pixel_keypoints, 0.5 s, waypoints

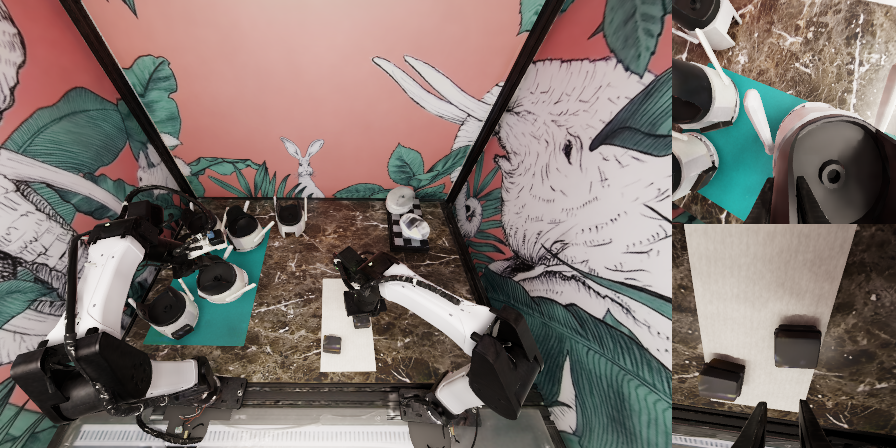R 68 250 691, -6 64 77, 99 -8 14, 24. L -351 103 682, 34 31 89, 37 82 -43, 17. Camera 795, 1 -64 -77

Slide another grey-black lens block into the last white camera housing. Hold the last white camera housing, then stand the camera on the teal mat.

R530608519520636518532633514 L336565546374590527373582521
